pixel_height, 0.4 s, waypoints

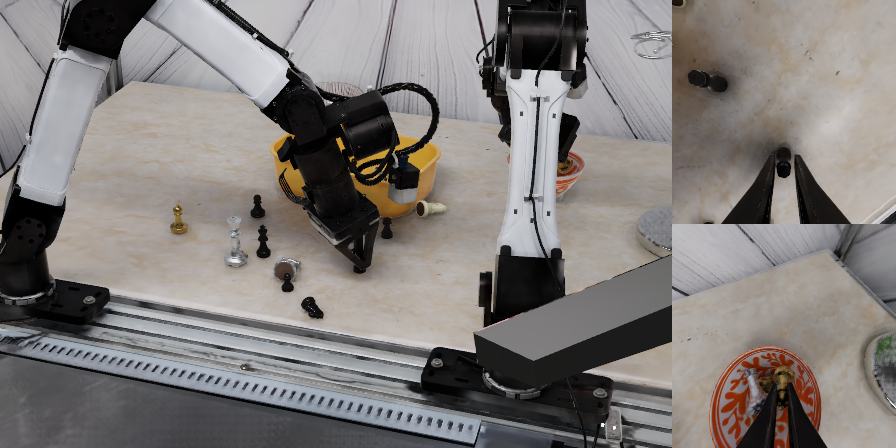R 327 657 1449, 49 71 52, 73 0 -69, 13. L 30 707 1234, 30 94 15, 46 0 -89, 19. Camera 731, 0 47 88, 100 0 0

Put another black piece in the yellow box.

R557154074500500500510 L358255026500501500481
